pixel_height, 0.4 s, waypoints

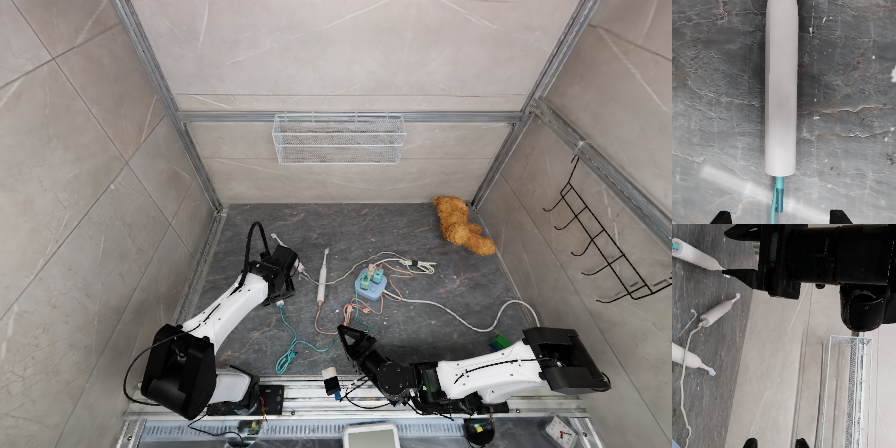R 22 692 238, -65 14 75, -12 -99 8, 17. L -180 790 391, -13 94 31, 92 1 39, 45. Camera 886, 0 76 65, 100 -1 0

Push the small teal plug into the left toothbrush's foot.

R343332194501501500499 L277293097500500499501
